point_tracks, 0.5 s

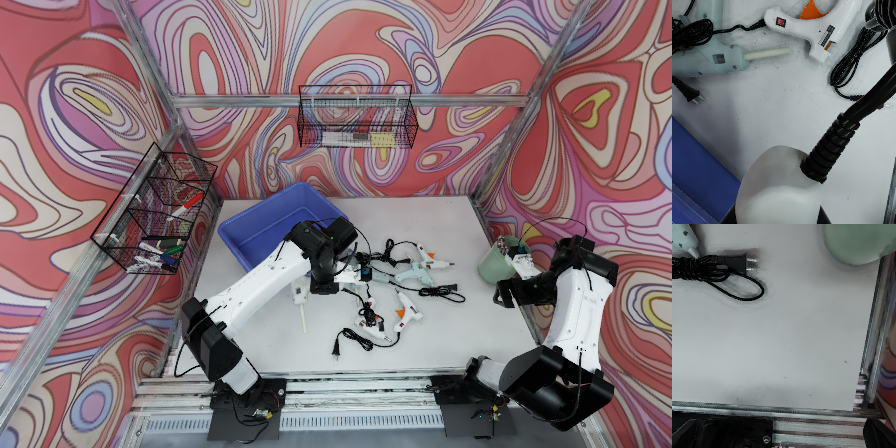R 474 196 729, -2 47 89, 100 -7 6, 93. L -18 163 740, 12 53 84, -4 85 -53, 33. Camera 886, 0 -63 -77
0: (546.2, 285.9, 0.622)
1: (494.3, 299.8, 0.725)
2: (535.1, 296.0, 0.732)
10: (322.3, 266.7, 0.639)
11: (328.8, 294.0, 0.726)
12: (329.9, 275.0, 0.754)

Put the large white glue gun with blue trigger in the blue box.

0: (546.2, 285.9, 0.622)
1: (494.2, 299.8, 0.725)
2: (535.0, 296.0, 0.732)
10: (289.1, 226.3, 0.627)
11: (304.1, 244.0, 0.735)
12: (302.1, 237.3, 0.742)
